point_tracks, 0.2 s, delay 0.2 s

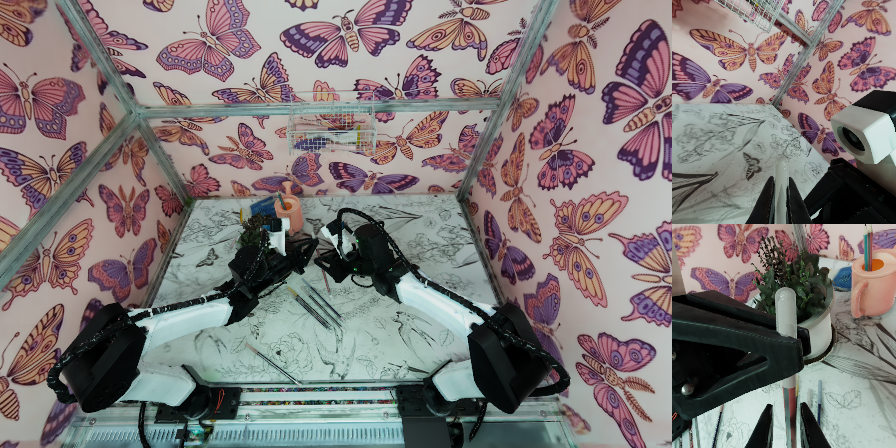R -42 95 771, -82 -2 58, 54 -37 76, 21. L -59 47 756, 74 -51 44, 58 14 -80, 8. Camera 864, -2 -64 -77
0: (358.9, 263.6, 0.701)
1: (316.1, 262.9, 0.755)
2: (325.0, 255.8, 0.786)
10: (276.1, 267.7, 0.703)
11: (316.6, 242.7, 0.744)
12: (311.1, 240.6, 0.767)

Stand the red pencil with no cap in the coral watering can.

0: (358.5, 260.2, 0.699)
1: (315.4, 259.9, 0.752)
2: (324.6, 252.8, 0.784)
10: (276.1, 267.7, 0.703)
11: (315.8, 242.5, 0.748)
12: (311.9, 241.1, 0.764)
